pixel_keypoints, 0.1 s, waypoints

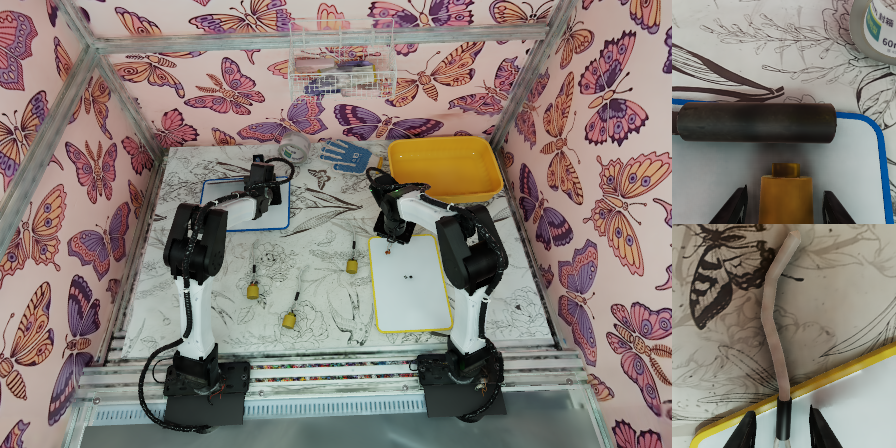R 167 37 1082, 10 35 93, 91 33 -23, 33. L -219 -104 1164, -8 -24 97, 99 -10 5, 48. Camera 974, -1 -51 -86

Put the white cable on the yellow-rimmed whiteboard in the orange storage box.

R559497500553517497561520504 L426460500439450500421452500
